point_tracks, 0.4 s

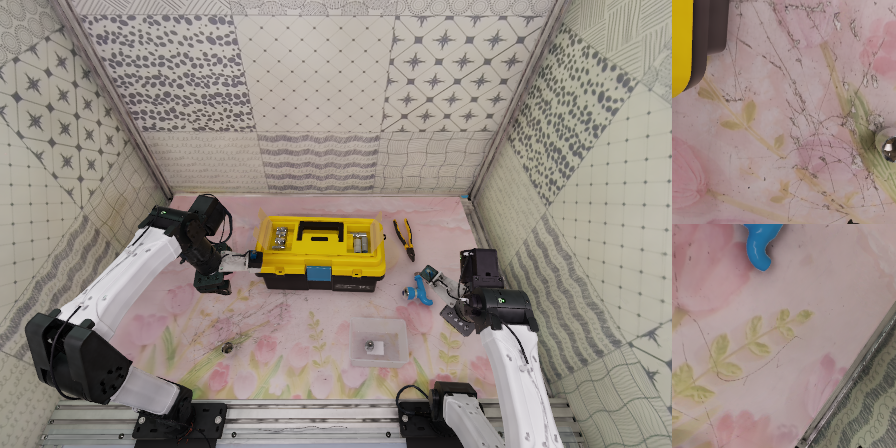R 288 191 728, 20 26 95, 67 -74 6, 54. L -266 139 780, 15 57 81, 10 80 -59, 55. Camera 873, 0 -65 -76
0: (473.5, 307.1, 0.615)
1: (451.9, 319.9, 0.726)
2: (473.0, 295.5, 0.730)
10: (203.3, 256.8, 0.683)
11: (225.4, 295.3, 0.758)
12: (228.4, 267.5, 0.802)

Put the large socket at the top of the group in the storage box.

0: (473.5, 307.0, 0.615)
1: (452.0, 319.8, 0.726)
2: (473.0, 295.5, 0.730)
10: (185.0, 277.3, 0.691)
11: (215.1, 314.4, 0.758)
12: (218.9, 285.9, 0.806)
